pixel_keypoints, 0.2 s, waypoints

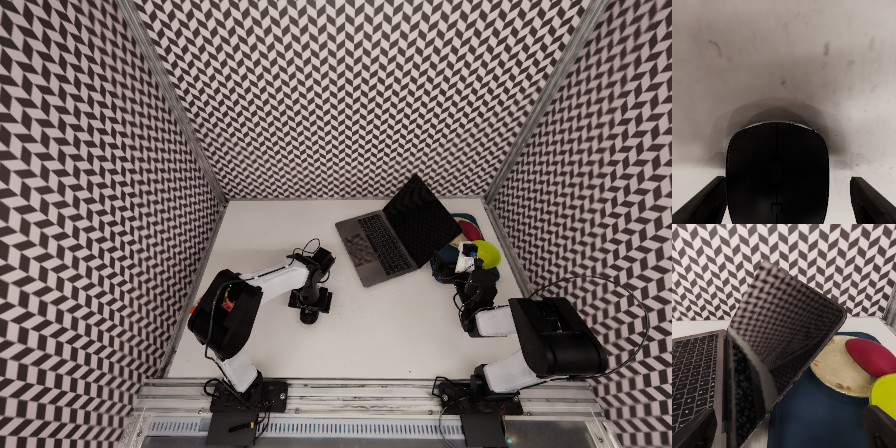R 364 96 874, -3 -65 76, 100 -1 3, 92. L -76 266 882, 2 63 77, 99 12 -12, 79. Camera 874, -3 -63 -78

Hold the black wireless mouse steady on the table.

L472601507488630505461623505
